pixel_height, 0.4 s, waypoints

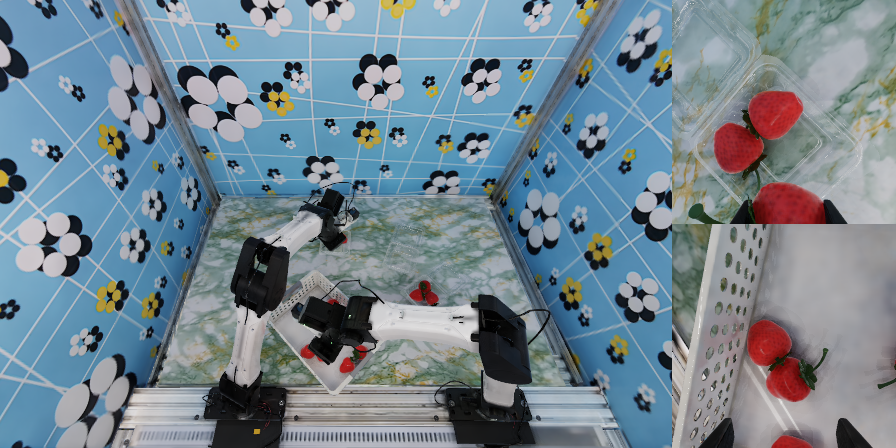R -38 784 242, -32 94 10, 52 8 85, 57. L -13 804 587, 17 92 36, 62 18 -76, 38. Camera 885, -1 77 63, 100 1 0

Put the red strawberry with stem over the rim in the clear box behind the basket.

R324349042498490485501 L340241056499489494497
